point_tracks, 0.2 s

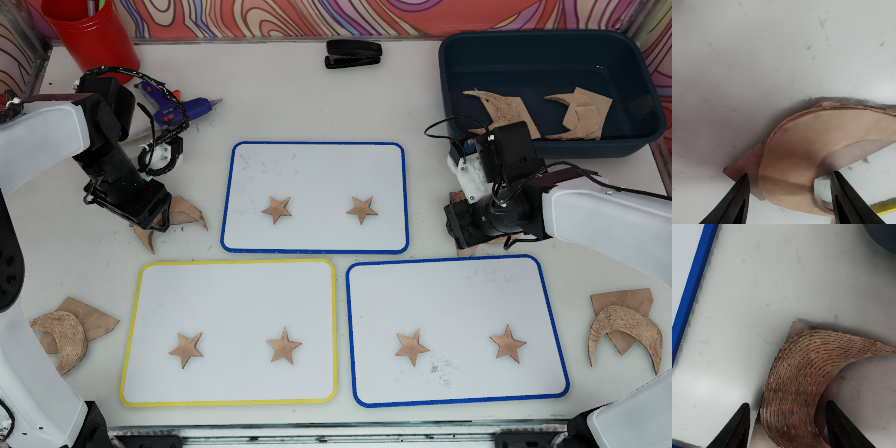R 206 -3 780, -11 11 99, 94 -32 14, 54. L -301 -10 793, 1 46 89, 87 43 -23, 58. Camera 718, -1 -45 -89
0: (501.5, 212.3, 0.662)
1: (446.2, 229.7, 0.775)
2: (488.7, 214.8, 0.786)
10: (116.4, 176.0, 0.687)
11: (166.1, 227.9, 0.784)
12: (127.8, 207.2, 0.802)

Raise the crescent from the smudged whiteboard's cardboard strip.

0: (501.5, 212.3, 0.662)
1: (450.4, 228.2, 0.776)
2: (484.6, 216.2, 0.784)
10: (117.4, 176.1, 0.690)
11: (167.0, 226.7, 0.788)
12: (129.0, 205.9, 0.806)
